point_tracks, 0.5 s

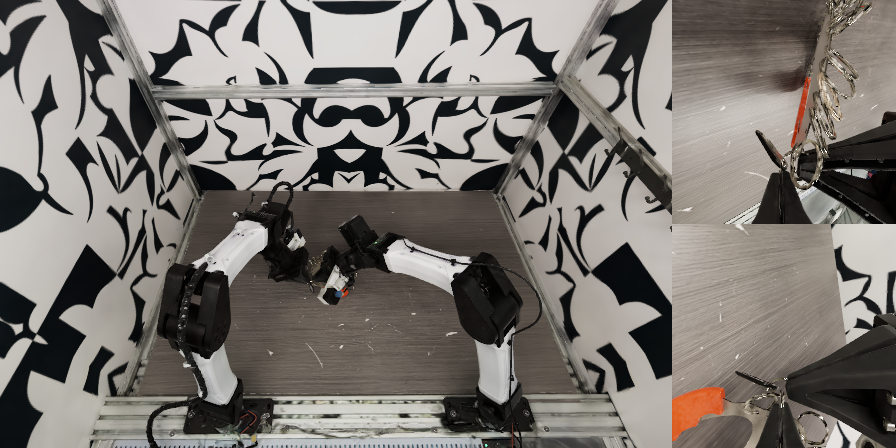R -52 145 879, -77 44 47, -62 -67 -39, 1. L -83 149 874, 49 62 62, 87 -31 -38, 2. Camera 899, 1 -63 -78
0: (352.0, 260.5, 0.822)
1: (319.6, 279.8, 0.883)
2: (314.5, 275.0, 0.875)
10: (278.8, 254.4, 0.800)
11: (308.8, 278.2, 0.870)
12: (301.8, 280.2, 0.879)

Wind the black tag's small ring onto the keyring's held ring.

0: (351.9, 260.8, 0.824)
1: (320.0, 280.4, 0.885)
2: (315.1, 275.9, 0.877)
10: (278.3, 253.0, 0.799)
11: (308.0, 277.0, 0.869)
12: (301.9, 278.8, 0.877)
